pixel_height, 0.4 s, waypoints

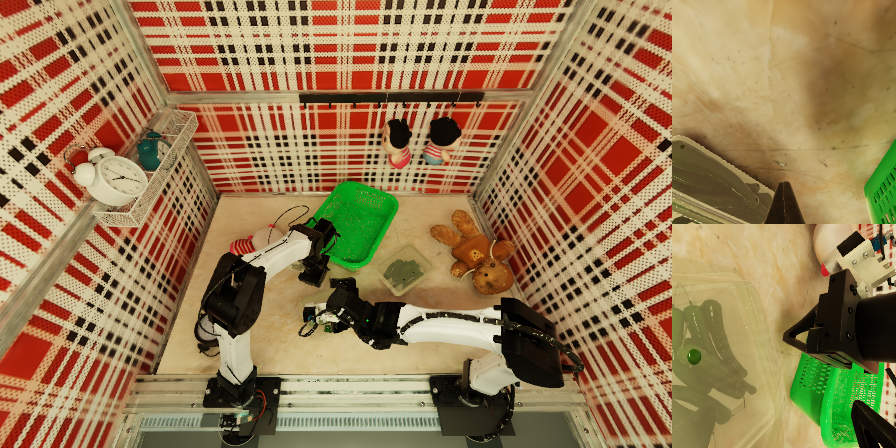R -10 742 331, -42 64 65, -1 -72 69, 95. L -61 809 418, 9 100 0, 36 -4 93, 0. Camera 871, 0 78 63, 100 1 0

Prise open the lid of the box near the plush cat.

R334300128500501501500 L319283061499500500500
